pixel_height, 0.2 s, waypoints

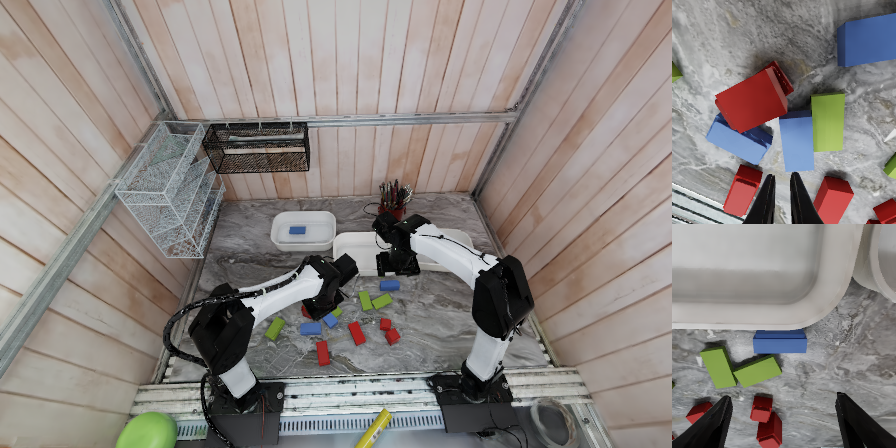R 166 782 432, 1 100 7, 100 -1 3, 76. L -59 814 329, -8 100 6, 82 3 57, 13. Camera 897, -2 78 63, 100 2 0

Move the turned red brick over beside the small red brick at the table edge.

R394274115499500500501 L319307097501529497517
